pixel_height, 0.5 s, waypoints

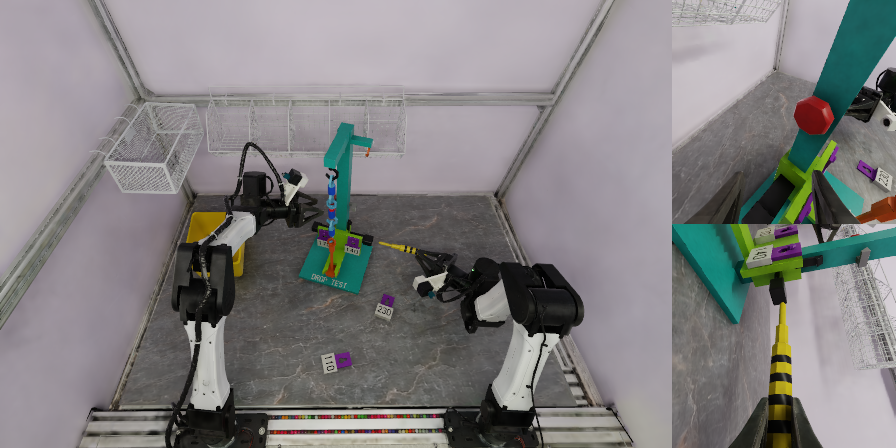R 251 779 521, -72 8 69, 7 -98 18, 17. L -54 685 624, 93 24 29, 34 -18 -92, 51. Camera 877, 1 77 63, 100 -1 0

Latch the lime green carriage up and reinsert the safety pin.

R421256098500500500486 L300215186453450457501
